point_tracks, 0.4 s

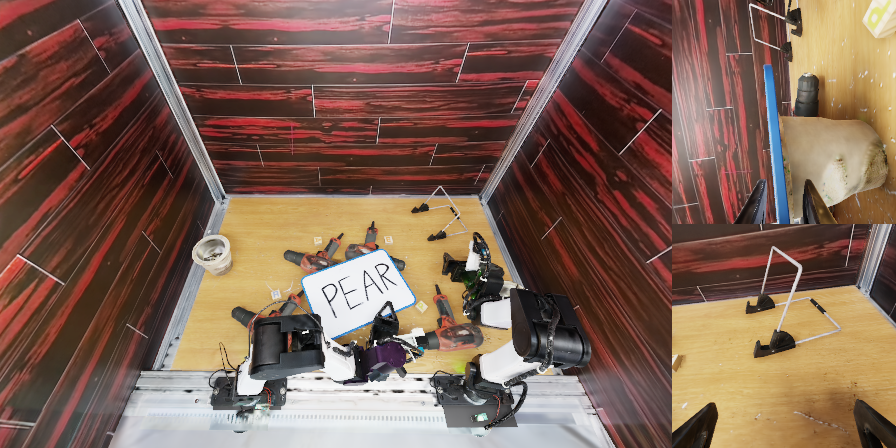R 414 110 938, 2 -55 83, 100 8 3, 94. L 150 243 813, 29 -64 71, -6 73 68, 23. Camera 897, -1 -63 -78
0: (474.6, 283.3, 0.838)
1: (443.5, 255.8, 0.936)
2: (477.2, 258.4, 0.940)
10: (380.5, 347.9, 0.728)
11: (386.6, 312.1, 0.828)
12: (389.3, 304.2, 0.799)

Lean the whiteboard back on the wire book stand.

10: (380.9, 348.0, 0.727)
11: (387.9, 310.0, 0.818)
12: (389.1, 305.9, 0.803)
